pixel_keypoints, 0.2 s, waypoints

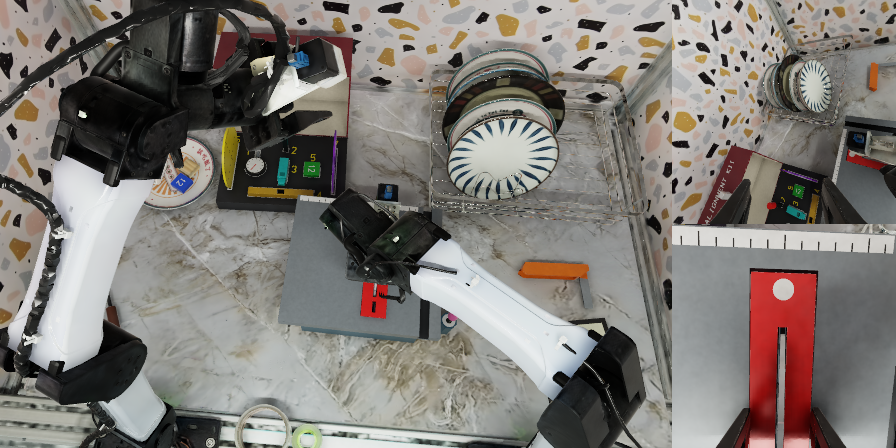R 69 62 800, 2 10 99, 99 10 -3, 39. L -25 -150 564, 74 -20 64, 25 97 3, 48. Camera 887, 1 -43 -90

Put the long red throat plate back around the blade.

R547554500522553500561559500 L387313500486349500472265500
